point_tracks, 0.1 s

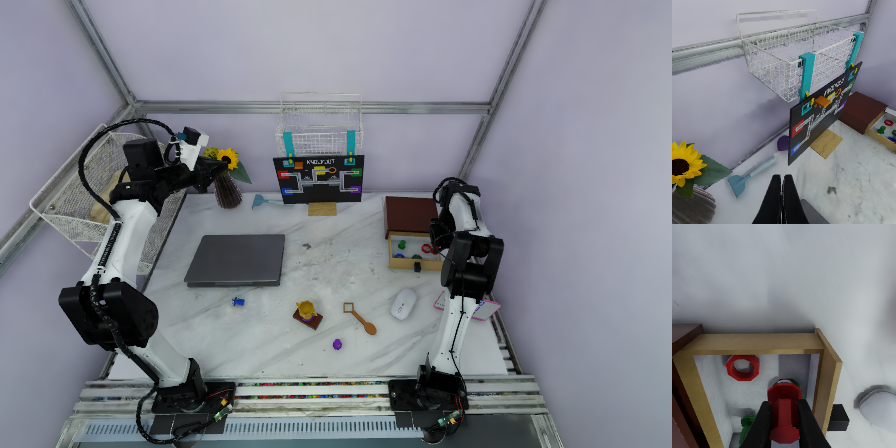R 331 78 961, -2 65 76, -5 76 -65, 17. L -303 -156 777, 66 -37 66, 73 53 -43, 0. Camera 881, 1 -63 -78
0: (447.3, 224.1, 0.869)
1: (435.2, 243.2, 0.973)
2: (437.2, 252.3, 0.949)
10: (177.1, 177.8, 0.698)
11: (224.7, 167.5, 0.773)
12: (220.5, 164.2, 0.781)

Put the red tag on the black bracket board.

0: (448.9, 213.5, 0.848)
1: (437.9, 234.0, 0.950)
2: (439.2, 239.1, 0.938)
10: (177.1, 177.8, 0.698)
11: (224.8, 167.5, 0.773)
12: (220.6, 164.2, 0.781)
